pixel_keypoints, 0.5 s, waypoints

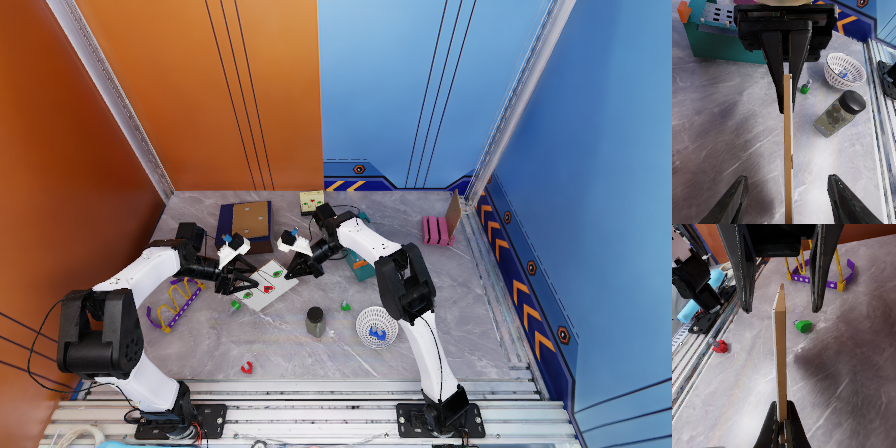R -130 140 878, -80 58 11, -28 -53 80, 5. L -224 141 846, 86 25 45, 27 53 -80, 57. Camera 879, 0 -65 -76

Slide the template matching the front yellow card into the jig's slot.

R488538498454577503453572496 L370567497418592504416566495
